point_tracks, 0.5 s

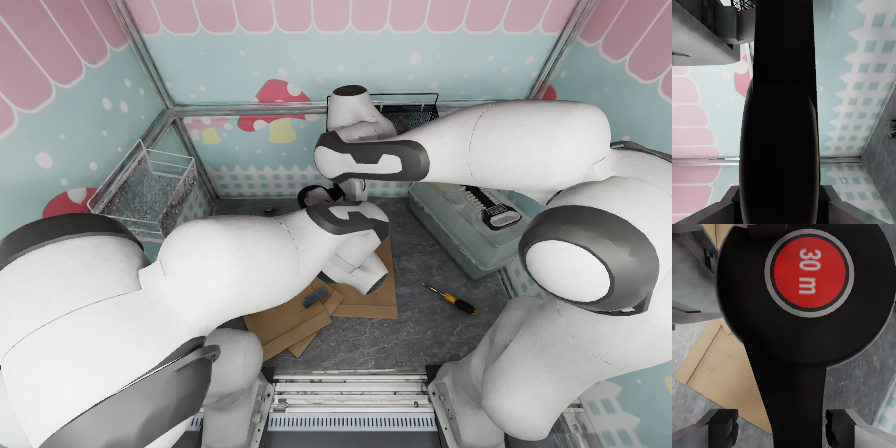R 16 -94 783, -4 63 77, -46 -70 55, 50. L -73 -46 753, -58 -63 52, 0 64 77, 26. Camera 887, -1 -63 -78
0: (344.3, 155.9, 0.691)
1: (347.5, 198.9, 0.764)
2: (335.8, 183.2, 0.802)
10: (334.6, 235.9, 0.691)
11: (309.7, 212.8, 0.771)
12: (308.4, 201.3, 0.735)

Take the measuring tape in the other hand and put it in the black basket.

0: (343.0, 155.2, 0.697)
1: (346.2, 198.3, 0.769)
2: (334.3, 182.9, 0.808)
10: (334.7, 236.2, 0.690)
11: (309.6, 209.9, 0.760)
12: (309.0, 204.9, 0.745)
